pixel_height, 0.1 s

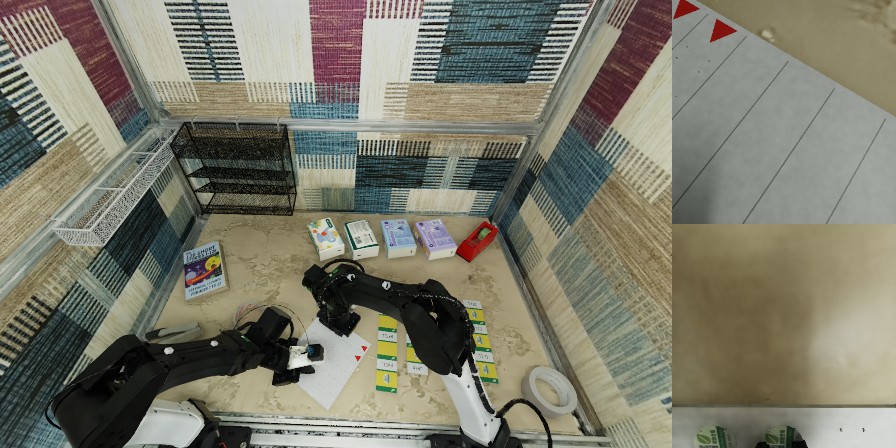R 2 818 369, 1 100 -1, 81 -1 -58, 12. L -75 818 263, 66 75 -2, -3 1 -100, 0. Camera 834, -1 72 69, 100 1 0

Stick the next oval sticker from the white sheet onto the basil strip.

R339325049500500500494 L308372010498499503500
